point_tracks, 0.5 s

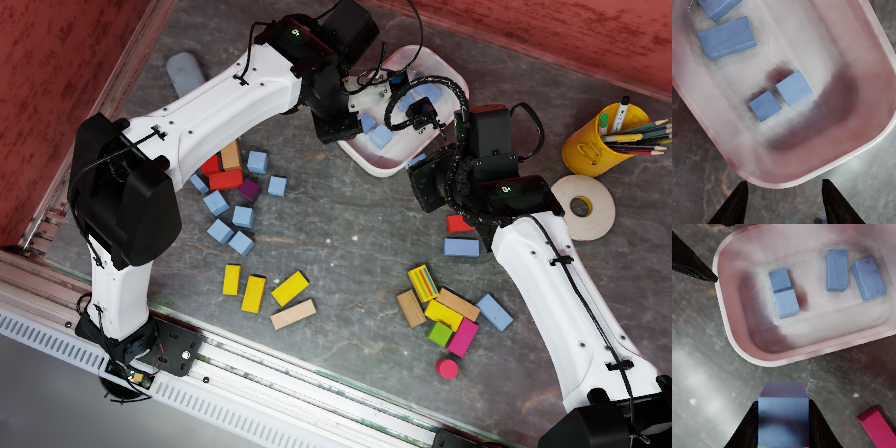R 136 -88 703, -26 -27 93, 87 -48 10, 29. L 15 -172 738, 25 9 96, 22 96 -15, 49. Camera 786, 1 -22 -97
0: (461.6, 182.3, 0.592)
1: (408.9, 175.6, 0.701)
2: (435.3, 161.0, 0.706)
10: (324.7, 93.6, 0.622)
11: (349.4, 140.1, 0.733)
12: (340.2, 101.3, 0.743)

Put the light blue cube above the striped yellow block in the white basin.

0: (446.4, 130.4, 0.602)
1: (396.6, 125.3, 0.707)
2: (417.1, 114.5, 0.711)
10: (283.9, 118.3, 0.611)
11: (297.4, 169.6, 0.721)
12: (300.0, 130.2, 0.734)
